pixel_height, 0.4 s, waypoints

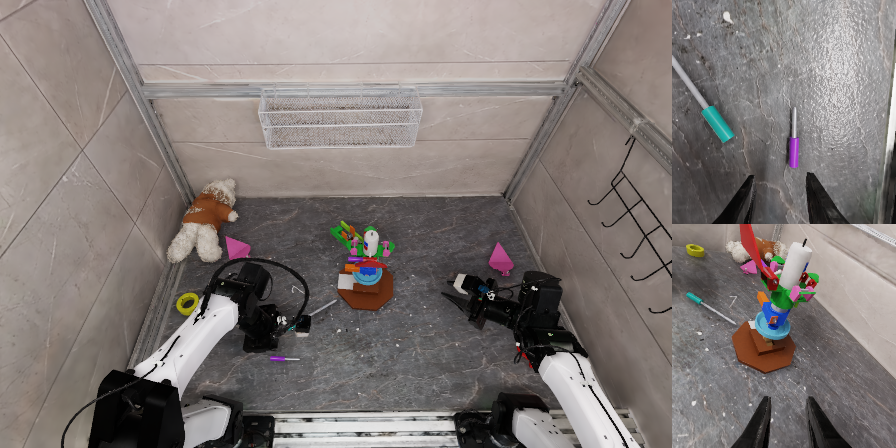R 265 697 382, -71 35 61, 51 -33 79, 26. L -143 804 304, 31 95 0, 0 0 -100, 36. Camera 897, 0 77 64, 100 0 0

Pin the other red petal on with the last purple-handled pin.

R471302191472530499505 L270351060500500514501
